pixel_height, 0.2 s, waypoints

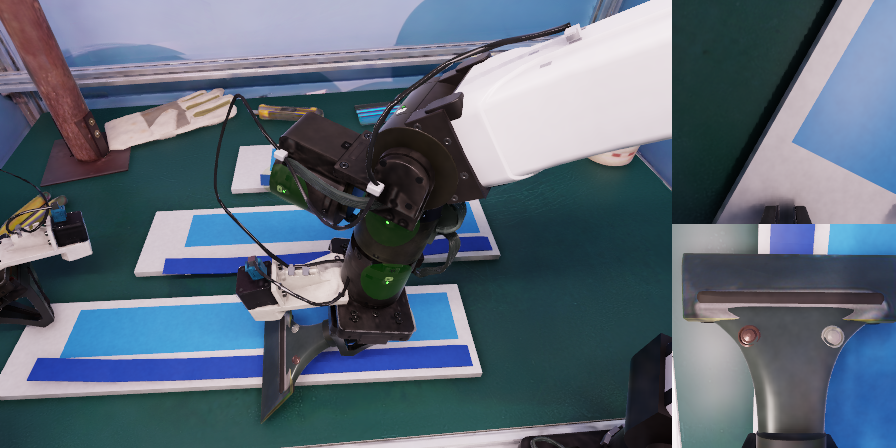R -1 396 230, -24 97 -3, -8 1 100, 28. L -373 437 287, 29 96 1, 53 -15 -84, 9. Camera 462, -2 71 70, 100 3 0

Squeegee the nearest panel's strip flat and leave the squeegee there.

R304331060503506502493 L037320017498500506499
